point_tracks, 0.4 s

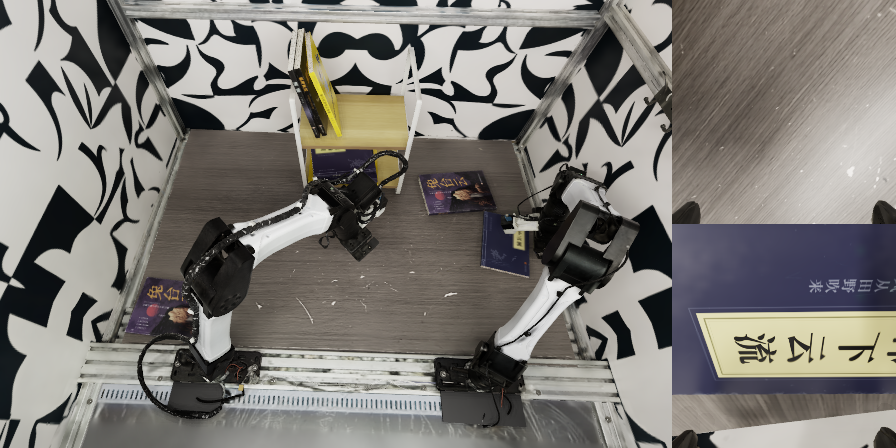R 571 48 994, 19 55 81, 26 -83 50, 89. L 44 37 906, 21 31 93, 64 67 -37, 90. Camera 904, 2 -50 -86
0: (553.9, 216.9, 0.897)
1: (541.3, 258.4, 0.967)
2: (540.1, 224.9, 1.022)
10: (344.5, 223.9, 0.794)
11: (368.0, 253.7, 0.885)
12: (339.5, 223.9, 0.926)

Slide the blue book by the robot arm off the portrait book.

0: (546.7, 222.2, 0.915)
1: (534.0, 262.8, 0.985)
2: (533.0, 229.9, 1.041)
10: (344.5, 223.9, 0.794)
11: (368.1, 253.7, 0.885)
12: (339.5, 223.8, 0.926)
